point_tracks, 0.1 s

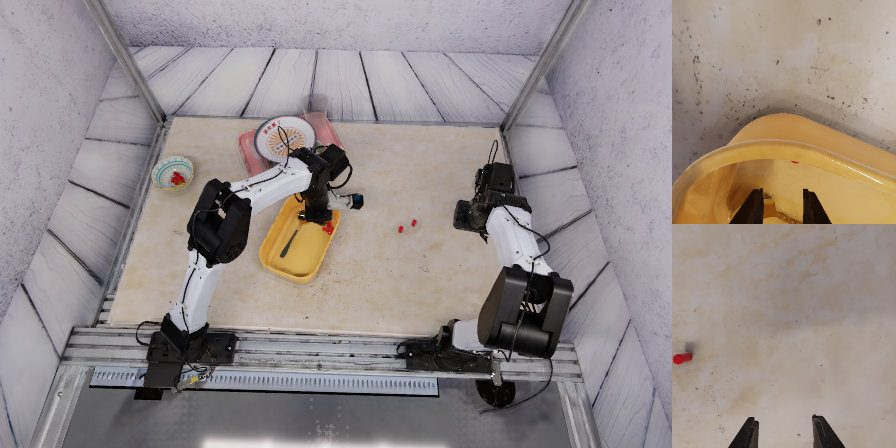R 336 -9 956, 8 9 99, 98 18 -9, 29. L -38 -16 1031, 9 46 88, 3 89 -46, 21. Camera 951, 1 -48 -87
0: (483.1, 215.3, 0.836)
1: (458.6, 218.7, 0.958)
2: (478.4, 222.2, 0.953)
10: (316.3, 195.1, 0.925)
11: (322.4, 224.7, 1.022)
12: (322.1, 211.6, 1.041)

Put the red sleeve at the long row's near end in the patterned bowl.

0: (483.1, 215.3, 0.836)
1: (458.5, 218.6, 0.958)
2: (478.4, 222.1, 0.953)
10: (317.6, 201.3, 0.944)
11: (323.3, 229.9, 1.040)
12: (322.9, 217.0, 1.059)
